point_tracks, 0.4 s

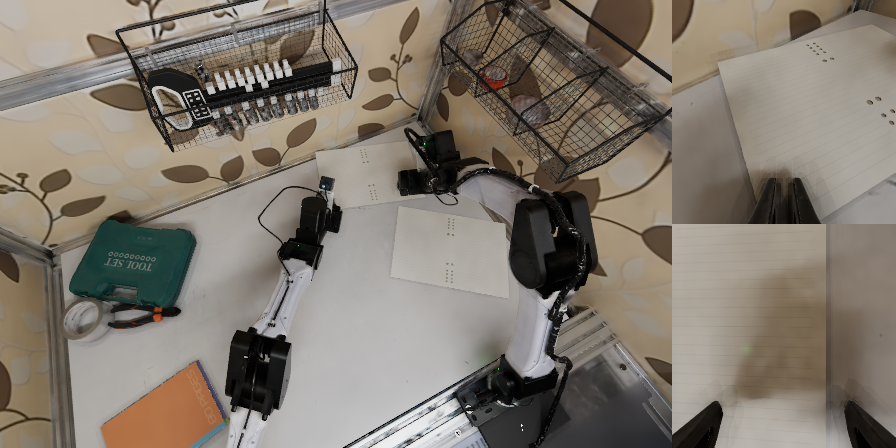R 223 -114 883, -15 -4 99, 98 -11 14, 85. L -17 -61 868, 25 -54 80, 96 26 -12, 12. Camera 766, 1 -44 -90
0: (433.9, 179.4, 0.765)
1: (396.8, 185.6, 0.876)
2: (431.9, 182.2, 0.891)
10: (317.1, 225.7, 0.771)
11: (335.4, 203.7, 0.866)
12: (324.4, 200.9, 0.870)

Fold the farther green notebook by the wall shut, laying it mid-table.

0: (431.8, 181.8, 0.776)
1: (395.3, 187.4, 0.887)
2: (430.0, 184.0, 0.902)
10: (316.9, 229.3, 0.783)
11: (334.6, 209.6, 0.882)
12: (324.0, 206.8, 0.886)
